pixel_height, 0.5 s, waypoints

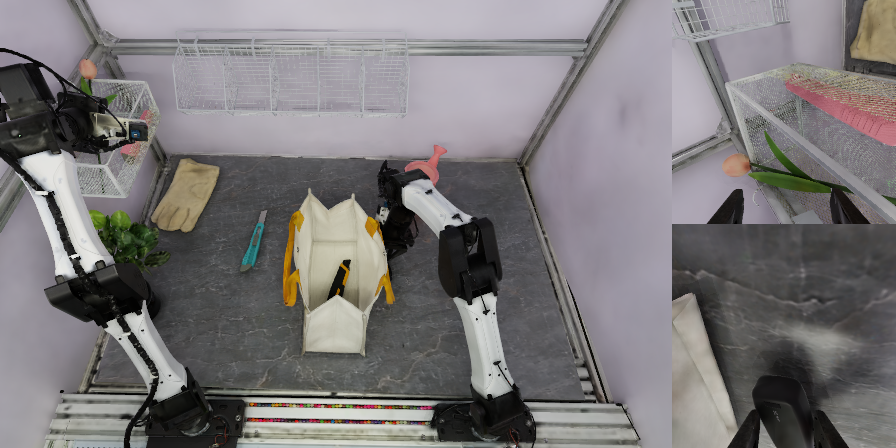R 122 892 493, -24 94 -24, 97 25 4, 33. L -469 525 606, -6 54 84, -19 82 -54, 52. Camera 921, 0 83 55, 100 0 0

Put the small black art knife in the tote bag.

R397245086501500502467 L084107443520504490501
